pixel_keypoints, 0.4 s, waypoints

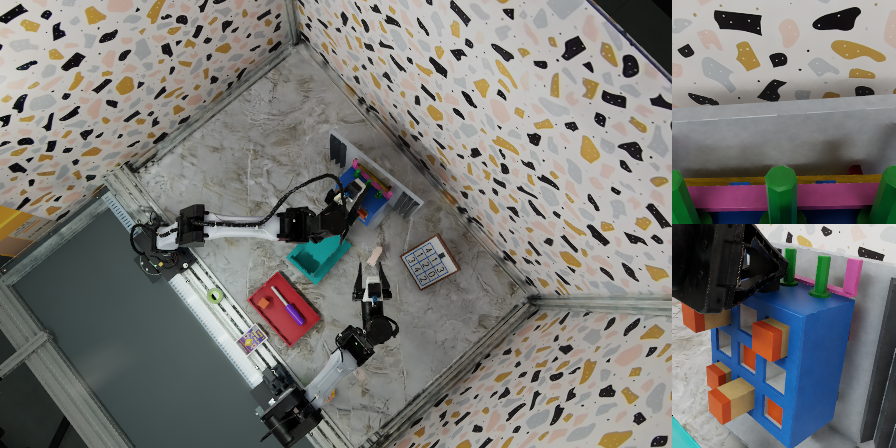R 92 116 1270, -4 -97 24, 100 -4 1, 47. L 69 -93 1287, 66 -62 42, 72 69 -12, 22. Camera 1508, 0 -16 -99

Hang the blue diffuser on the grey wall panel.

R536631500520565500548563500 L496485500527445499521437496
